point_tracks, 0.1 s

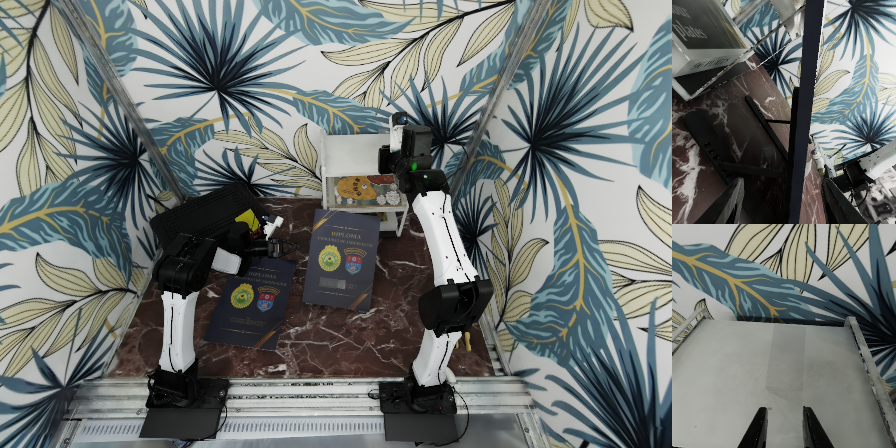R 146 -205 790, -16 -51 85, 99 -12 11, 27. L -134 77 951, 99 -4 12, 11 -9 -99, 54. Camera 895, 3 -63 -78
0: (403.6, 164.8, 0.688)
1: (379.9, 151.4, 0.787)
2: (396.1, 149.8, 0.793)
10: (259.8, 248.5, 0.937)
11: (296.0, 246.8, 0.914)
12: (296.6, 246.9, 0.987)

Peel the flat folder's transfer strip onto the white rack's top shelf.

0: (398.8, 162.4, 0.728)
1: (379.1, 152.1, 0.832)
2: (392.6, 151.3, 0.836)
10: (261.7, 249.4, 0.931)
11: (297.2, 248.7, 0.900)
12: (299.2, 247.8, 0.974)
